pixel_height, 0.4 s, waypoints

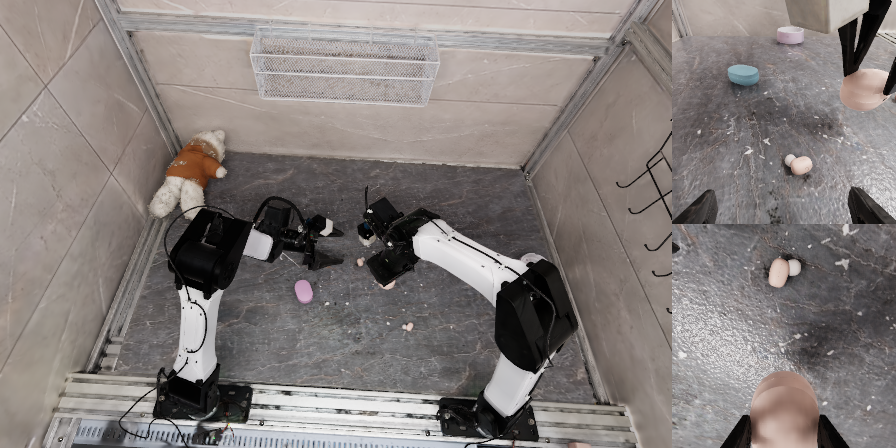R 143 785 374, -5 99 10, 83 -1 56, 40. L 28 815 464, 98 21 -4, -4 1 -100, 79. Camera 869, 2 83 55, 100 -3 0

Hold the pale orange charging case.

R381297103508414509495 L338280068494529499501
